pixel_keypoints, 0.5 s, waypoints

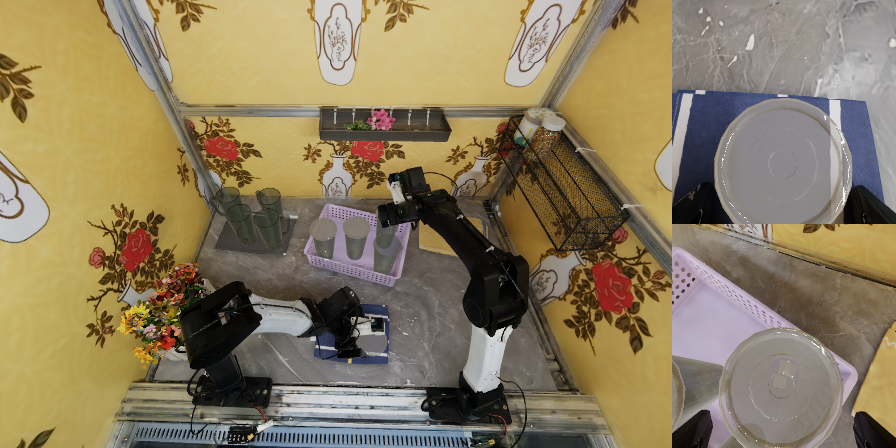R 185 -31 913, -17 8 98, 95 -24 18, 90. L 81 334 837, 64 52 56, -9 78 -62, 87. Camera 883, -1 -63 -78

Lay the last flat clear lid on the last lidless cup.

R570467513546480516564473507 L501650500527696504528646496
